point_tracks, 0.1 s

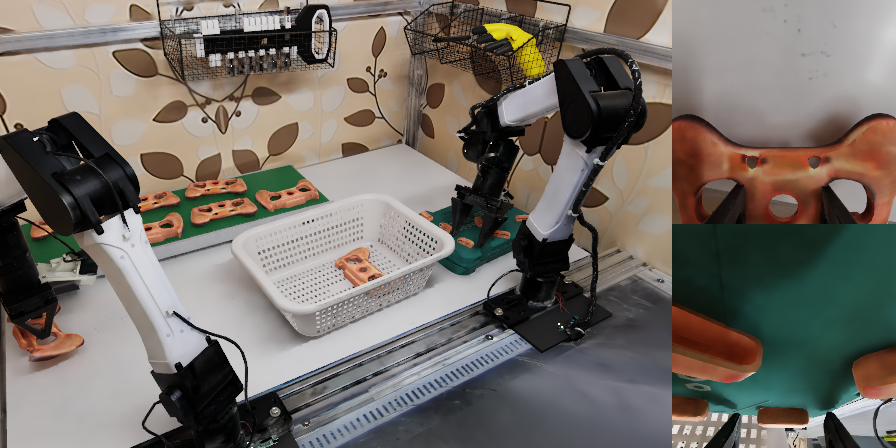R 263 23 1034, -32 93 18, 71 36 -60, 52. L -488 164 857, 1 84 55, 67 40 -63, 43. Camera 634, -1 -85 -52
0: (491.3, 178.3, 1.013)
1: (453.0, 228.7, 1.056)
2: (484.7, 242.5, 1.013)
10: (13.0, 266.1, 0.791)
11: (44.9, 334.2, 0.837)
12: (32.9, 314.4, 0.876)

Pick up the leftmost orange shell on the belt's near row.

0: (491.2, 178.2, 1.013)
1: (453.0, 228.6, 1.056)
2: (484.6, 242.4, 1.013)
10: (14.3, 271.7, 0.796)
11: (42.8, 332.8, 0.854)
12: (39.4, 326.6, 0.867)
